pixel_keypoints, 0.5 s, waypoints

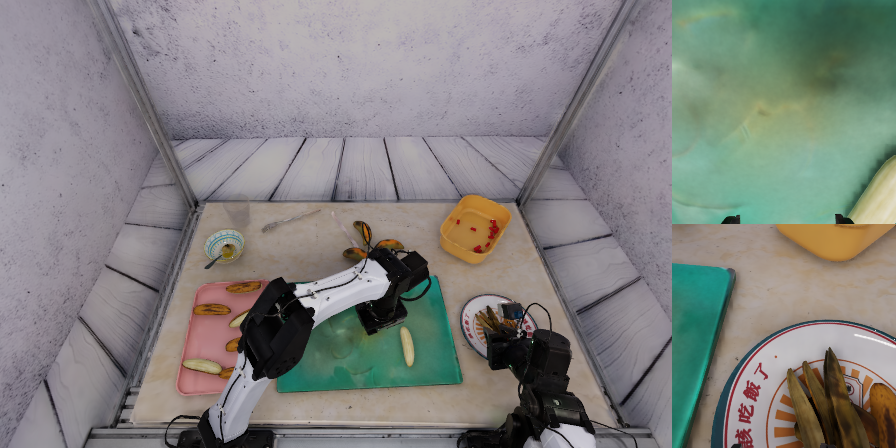R 375 253 829, -6 -28 96, 99 -13 3, 30. L 102 248 848, 0 66 75, 93 -28 25, 38. Camera 888, -1 -66 -75

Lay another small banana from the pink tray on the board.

R675700510633653507663646508 L537617499545644503520663495
